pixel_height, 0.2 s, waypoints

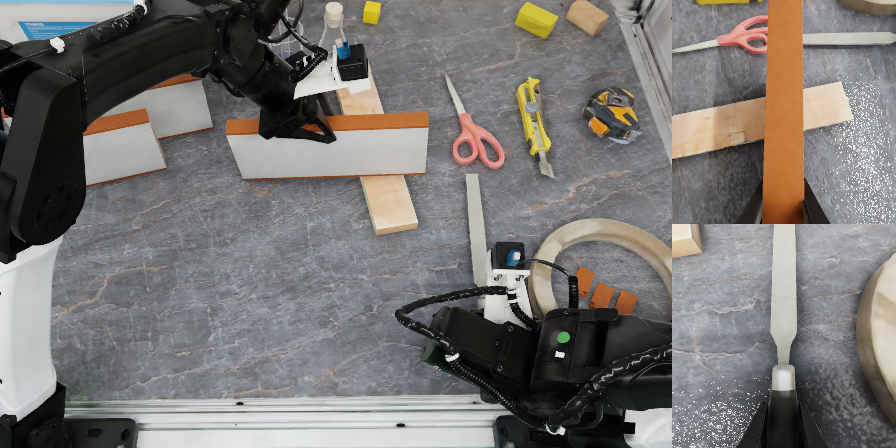R 199 702 264, 4 79 61, 100 -2 -5, 20. L -2 616 498, 63 78 0, -2 1 -100, 22. Camera 727, 2 87 50, 100 -2 0

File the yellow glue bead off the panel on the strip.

R485324018502502502480 L318146085493499509478
